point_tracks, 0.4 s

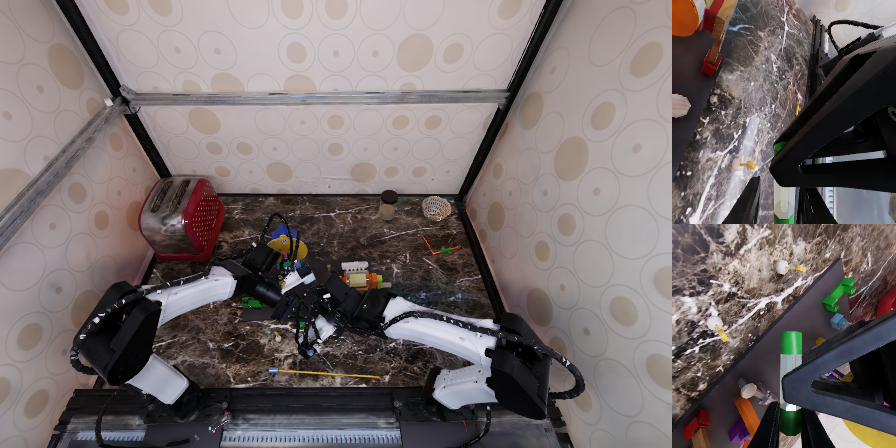R -49 224 776, -49 22 85, -70 -68 -23, 13. L -77 237 783, 81 55 23, 17 16 -97, 29. Camera 885, 0 -64 -77
0: (340.1, 312.2, 0.674)
1: (321.6, 314.8, 0.779)
2: (312.4, 306.9, 0.772)
10: (266.7, 292.1, 0.755)
11: (307.0, 319.3, 0.759)
12: (305.6, 310.7, 0.807)

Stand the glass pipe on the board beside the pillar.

0: (340.2, 312.2, 0.674)
1: (319.8, 313.1, 0.778)
2: (314.3, 308.4, 0.774)
10: (266.7, 292.4, 0.756)
11: (306.5, 317.0, 0.772)
12: (306.0, 313.4, 0.793)
